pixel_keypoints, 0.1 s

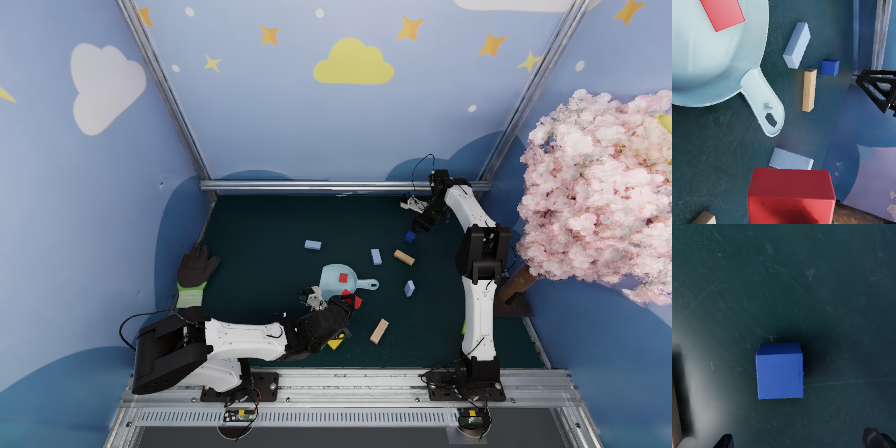R 310 7 1014, -20 48 86, 63 -61 49, 55. L 40 225 789, 51 -27 81, 28 -84 -46, 29. Camera 869, 1 -64 -77

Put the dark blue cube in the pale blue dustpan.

R598477497575514492586493500 L493651496517608499513622493
